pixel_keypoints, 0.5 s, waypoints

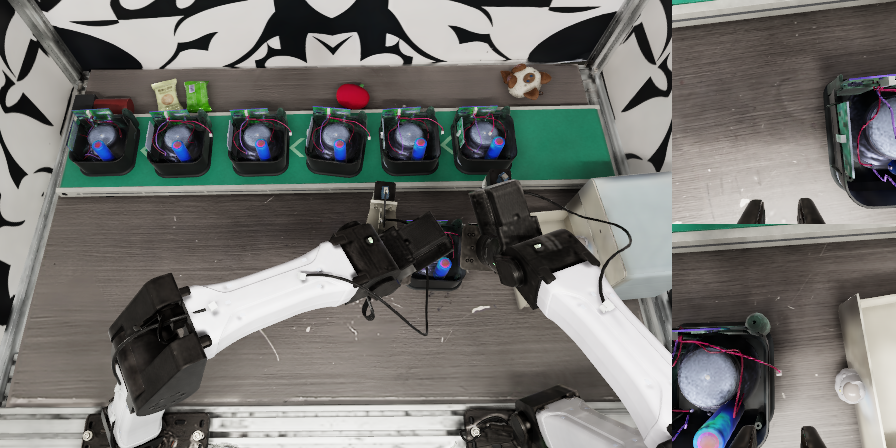R 237 31 811, 6 -6 100, 100 5 -5, 20. L 68 46 822, 6 -9 99, 99 10 -6, 16. Camera 881, -2 -41 -91

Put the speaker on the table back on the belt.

R653540517621525515649527515 L530551482544537484519532485
